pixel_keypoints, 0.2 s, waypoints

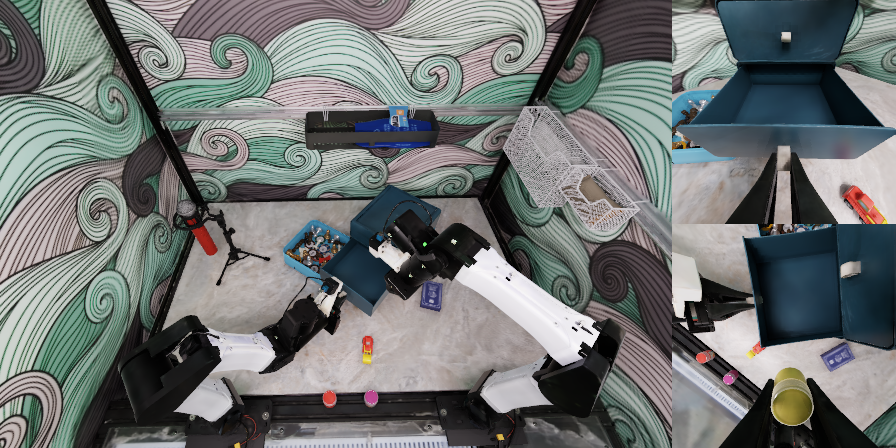R 142 142 721, -21 43 88, 73 -53 43, 33. L 12 201 828, 60 -34 72, 77 47 -42, 13. Camera 871, -1 -65 -76

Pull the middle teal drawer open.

R582567500557593510562585490 L473655489504619494499613488
